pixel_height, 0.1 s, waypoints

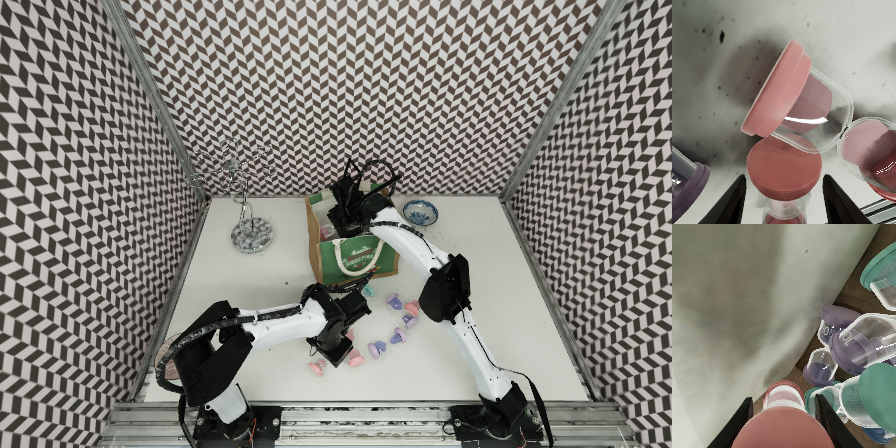R -3 750 610, -30 82 48, 49 57 -66, 40. L -24 856 268, 2 100 -1, 76 -2 -65, 57. Camera 883, -1 77 63, 100 1 0

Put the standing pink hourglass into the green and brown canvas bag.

R339230108495502498512 L330352020499500502462
